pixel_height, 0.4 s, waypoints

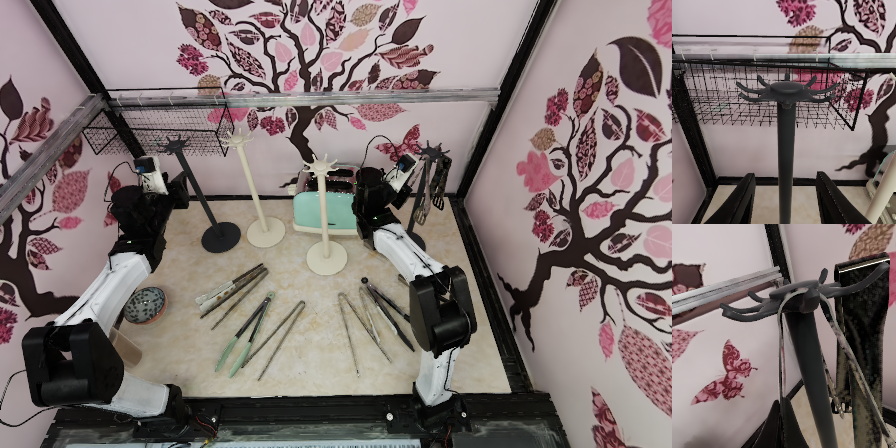R 188 547 621, 73 1 69, 66 26 -70, 3. L -430 529 602, -1 1 100, 100 0 1, 45. Camera 883, -1 77 64, 100 2 0

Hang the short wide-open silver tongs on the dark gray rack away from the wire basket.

R411174345500477500497 L174177354500500500501
